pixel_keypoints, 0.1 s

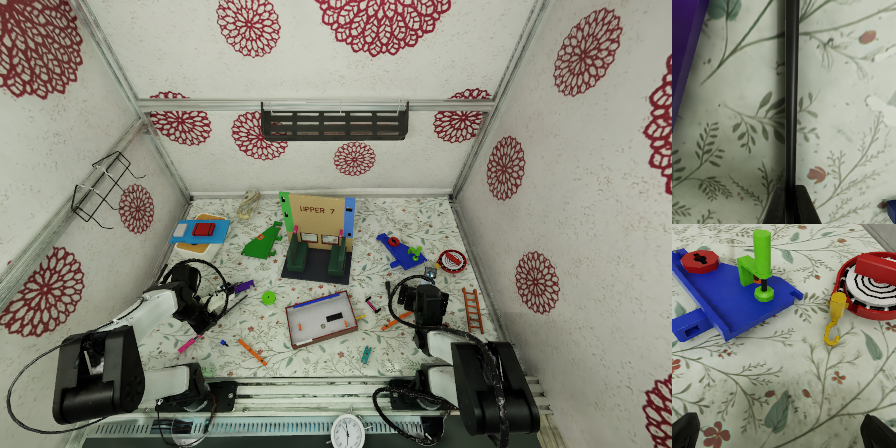R 274 210 907, 21 -28 94, 97 18 -16, 93. L -380 300 867, 10 54 83, 75 51 -42, 5. Camera 879, 0 -64 -77

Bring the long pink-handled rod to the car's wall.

R588629500 L357630503379650505376645501
